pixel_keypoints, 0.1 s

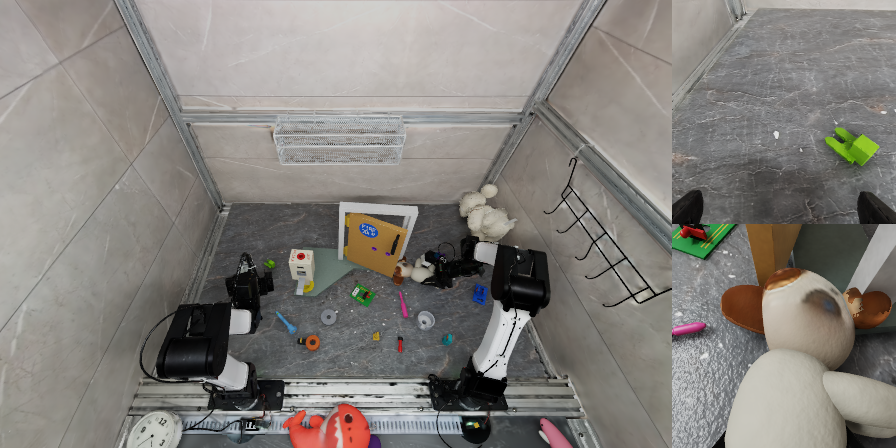R 319 189 985, -76 32 57, 16 -75 64, 50. L -297 178 942, -28 -34 90, 96 -12 25, 93. Camera 901, 0 -64 -77

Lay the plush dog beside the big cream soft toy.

R622564492588580507589570480 L415606500
